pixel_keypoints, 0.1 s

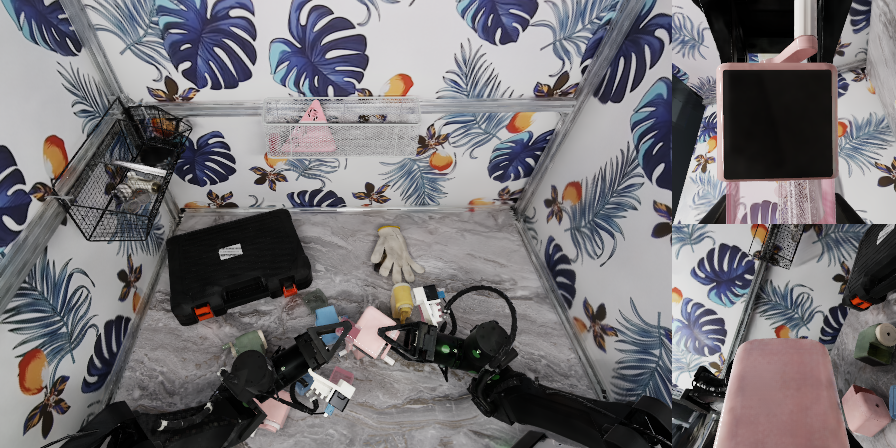R 90 210 682, -97 -22 9, 0 37 93, 54. L 15 203 686, 84 -49 23, -3 40 92, 54. Camera 872, 0 -67 -74

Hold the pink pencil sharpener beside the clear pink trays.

R609691497547671521544672465 L452718490507666465507664519
